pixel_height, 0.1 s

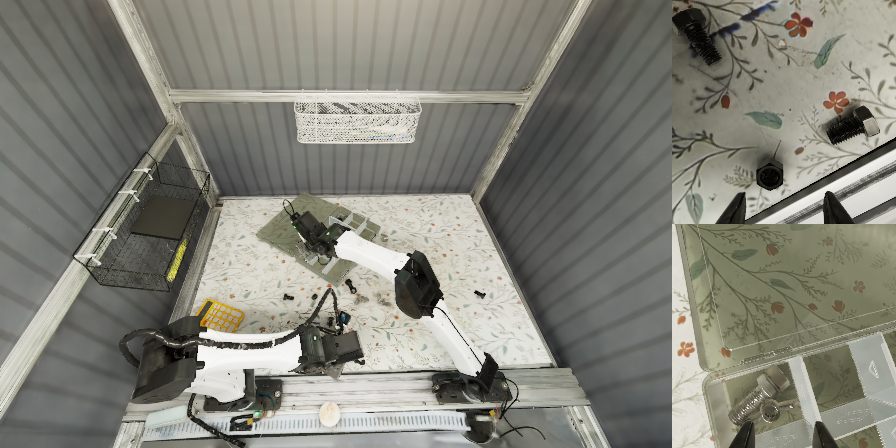R -89 780 548, -29 79 54, 77 -14 62, 31. L -10 818 198, 16 96 24, 88 -2 -48, 43. Camera 880, 0 77 63, 100 0 0

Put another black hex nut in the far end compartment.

R315242134501505502499 L326359052498500506499
